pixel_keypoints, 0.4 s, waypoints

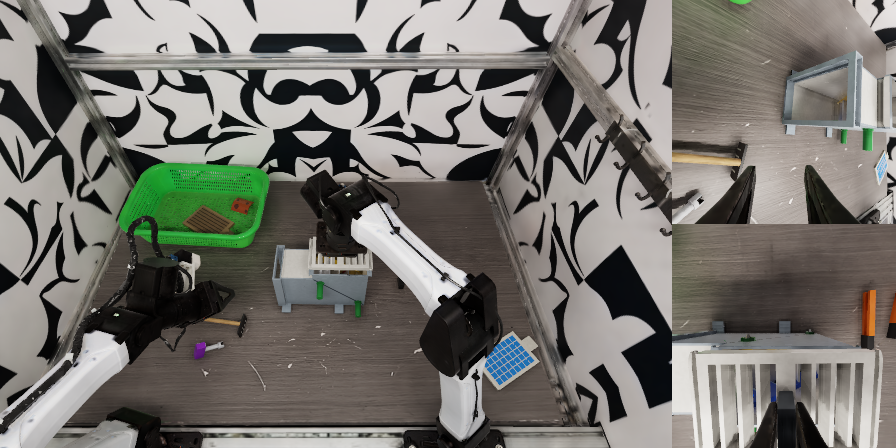R 10 54 832, -1 32 95, 100 1 0, 11. L -243 160 822, 47 -1 88, 80 -43 -42, 34. Camera 884, 1 -62 -79

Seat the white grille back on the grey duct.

R507517511501540509510540509 L343626500398602498380617501
